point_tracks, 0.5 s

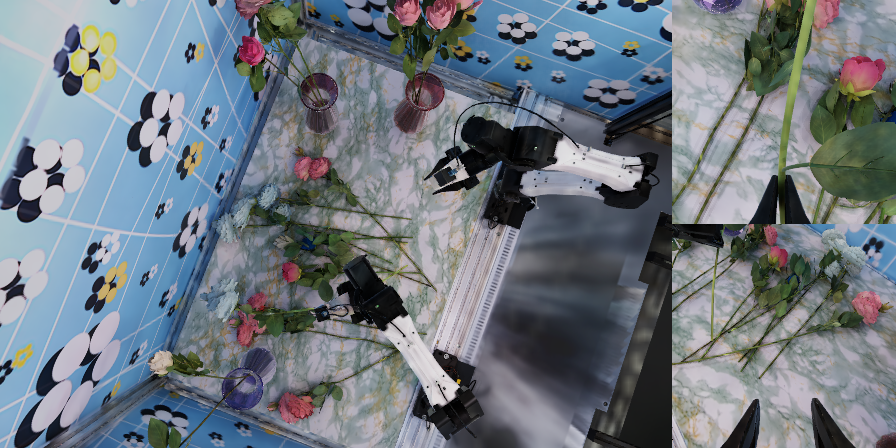R 237 -97 983, -67 40 63, -48 -87 5, 35. L 14 203 1061, -47 22 86, -31 -95 7, 4. Camera 1210, 0 -6 -100
0: (477.6, 159.1, 0.908)
1: (439.5, 193.9, 0.982)
2: (428.2, 174.1, 0.985)
10: (365.7, 299.1, 0.958)
11: (339.8, 297.3, 1.061)
12: (342.7, 306.3, 1.060)

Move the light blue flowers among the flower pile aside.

0: (477.6, 159.1, 0.908)
1: (439.6, 194.1, 0.982)
2: (428.2, 174.2, 0.985)
10: (368.5, 300.3, 0.942)
11: (341.0, 298.2, 1.044)
12: (343.2, 305.8, 1.042)
